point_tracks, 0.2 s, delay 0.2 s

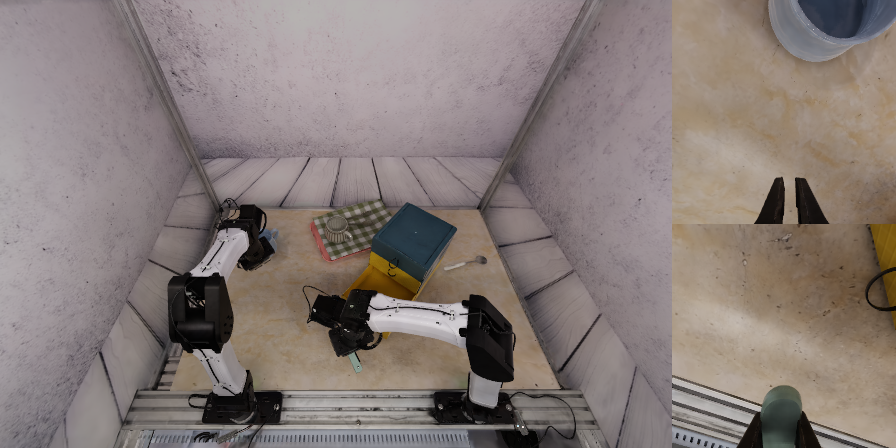R 35 335 777, -4 63 77, 92 -28 28, 22. L -244 125 924, 0 45 89, 80 -53 27, 6. Camera 903, 0 -66 -75
0: (352.4, 330.7, 0.684)
1: (341.7, 348.5, 0.771)
2: (355.5, 342.5, 0.783)
10: (252.0, 248.6, 0.817)
11: (265.1, 260.0, 0.928)
12: (258.2, 264.5, 0.921)

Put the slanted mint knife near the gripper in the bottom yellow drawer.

0: (367.1, 278.7, 0.747)
1: (355.4, 303.6, 0.825)
2: (359.1, 299.1, 0.837)
10: (252.0, 248.7, 0.817)
11: (265.1, 260.0, 0.928)
12: (258.1, 264.6, 0.921)
